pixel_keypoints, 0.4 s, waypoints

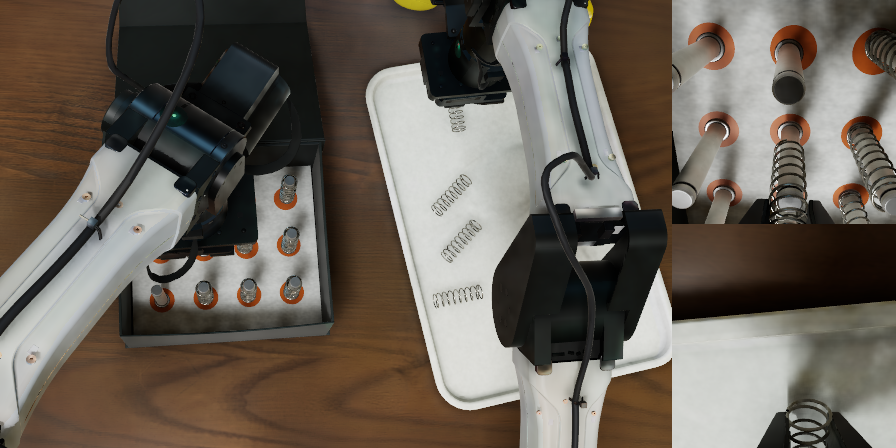R 126 -139 929, -12 20 97, 98 -11 14, 14. L -124 7 789, -10 22 97, 99 -7 11, 14. Camera 872, 11 -24 -96

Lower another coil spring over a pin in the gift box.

R677290392588353387603371389 L359476529376523524355525526
